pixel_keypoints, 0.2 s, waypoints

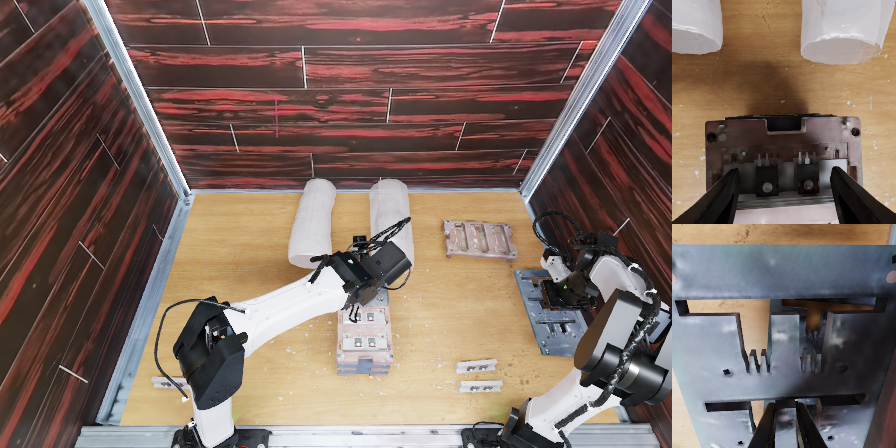R 530 197 886, 4 49 87, 100 -4 -2, 12. L 60 153 823, 8 20 98, 100 -4 -7, 61. Camera 890, -1 -63 -78

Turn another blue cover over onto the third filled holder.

R732604419693609442700606446 L527589477547592479508594481
